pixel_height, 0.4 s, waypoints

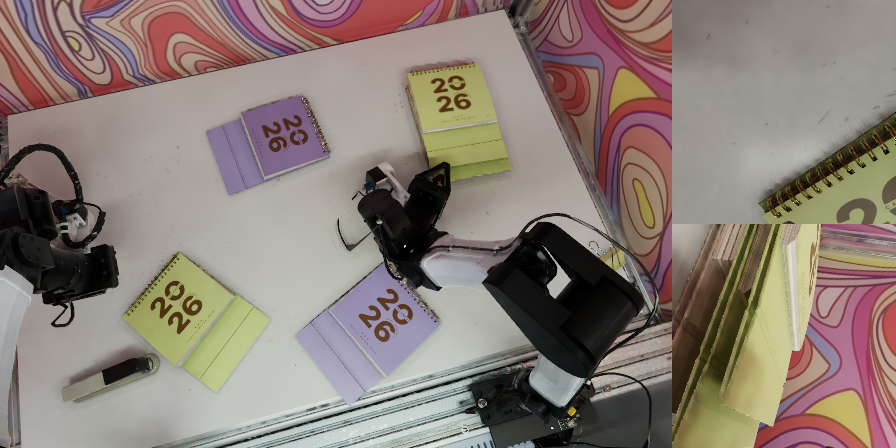R 194 726 313, 52 22 82, 2 -97 24, 29. L -376 703 116, -1 100 7, 96 -1 27, 0. Camera 790, 0 96 29, 100 0 0

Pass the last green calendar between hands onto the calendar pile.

R442174065501500500501 L106288087495500499500
